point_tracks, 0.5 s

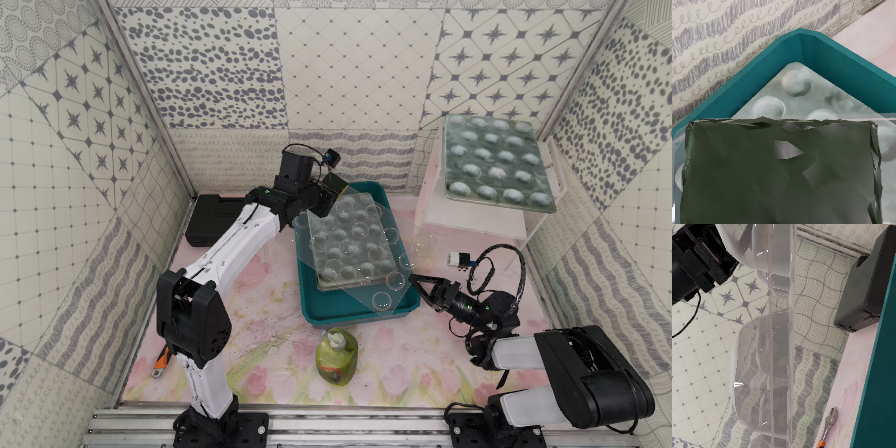R 186 131 782, -84 -47 27, 10 35 93, 4. L -24 -81 851, 41 -18 90, 79 56 -25, 51. Camera 884, 0 -64 -77
0: (463.0, 307.3, 0.750)
1: (415.6, 278.7, 0.771)
2: (414.4, 280.7, 0.793)
10: (303.5, 197.3, 0.743)
11: (337.7, 199.8, 0.842)
12: (315.9, 185.0, 0.859)

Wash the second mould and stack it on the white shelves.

0: (465.0, 306.1, 0.741)
1: (418.1, 275.9, 0.760)
2: (416.9, 277.0, 0.779)
10: (273.4, 222.4, 0.715)
11: (311.9, 218.3, 0.813)
12: (290.8, 203.6, 0.828)
